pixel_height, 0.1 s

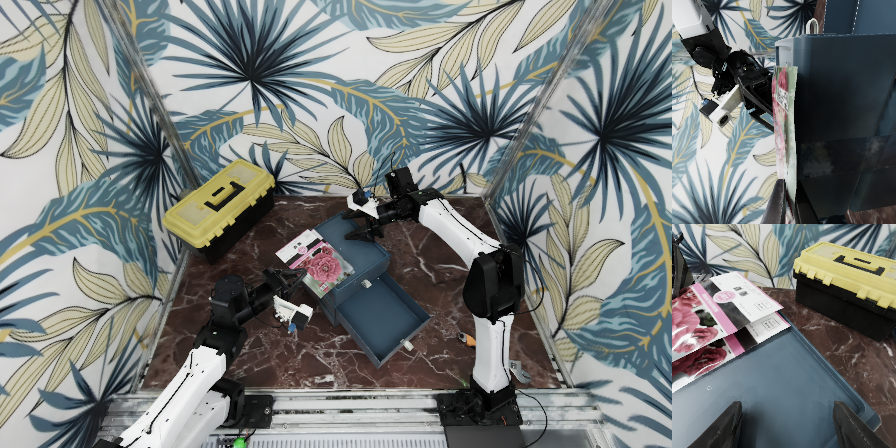R 41 658 523, -90 44 -5, -8 -5 100, 68. L -77 657 374, 76 12 64, -9 99 -8, 3. Camera 894, 1 78 63, 100 -1 0

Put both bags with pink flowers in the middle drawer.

R348231219495502495501 L302276233500503499497
